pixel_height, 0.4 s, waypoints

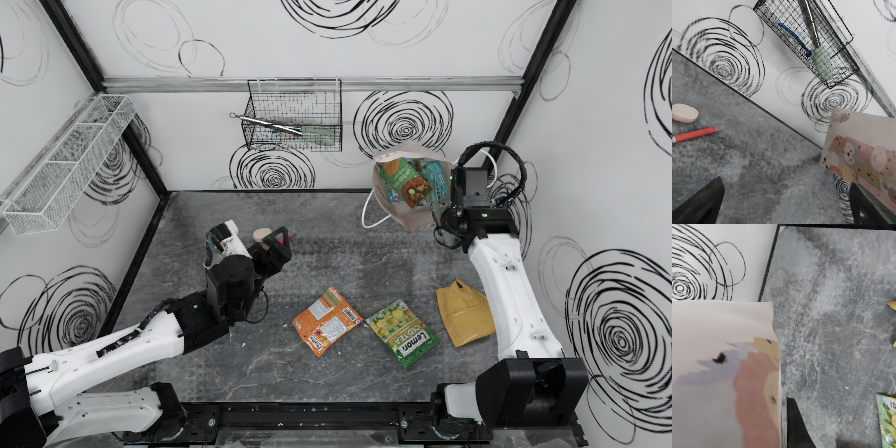R 254 593 505, 8 73 68, 33 63 -70, 4. L -146 589 437, 20 18 96, 72 -70 -2, 88. Camera 879, 0 77 64, 100 0 0

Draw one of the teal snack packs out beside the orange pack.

R446196336524502480497 L292235329492498474499
